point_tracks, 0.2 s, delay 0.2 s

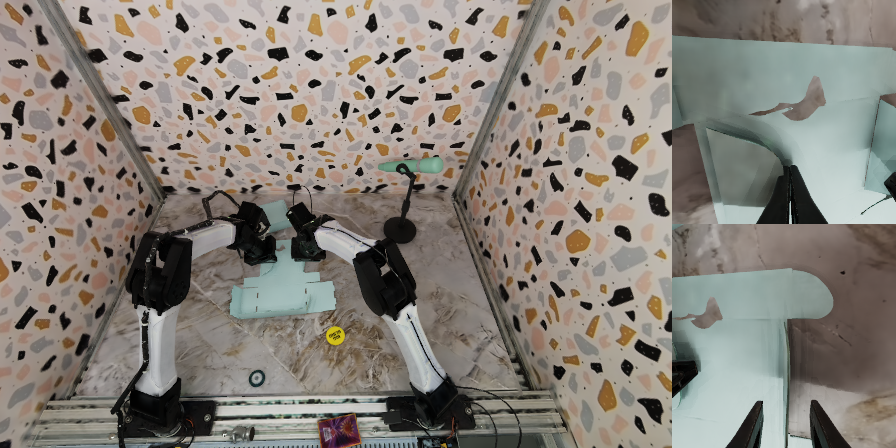R -101 105 995, -23 38 89, 97 5 23, 32. L -205 115 1015, 38 45 81, 91 -33 -24, 0. Camera 858, 1 -66 -75
0: (310.6, 244.6, 0.888)
1: (296.6, 256.3, 0.989)
2: (312.7, 256.8, 1.001)
10: (251.7, 244.7, 0.917)
11: (276.3, 258.1, 1.012)
12: (271.0, 259.9, 1.017)

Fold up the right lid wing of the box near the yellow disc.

0: (318.4, 244.8, 0.905)
1: (298.0, 255.8, 0.996)
2: (313.1, 258.0, 1.014)
10: (253.5, 246.8, 0.925)
11: (277.6, 259.9, 1.020)
12: (272.4, 261.7, 1.024)
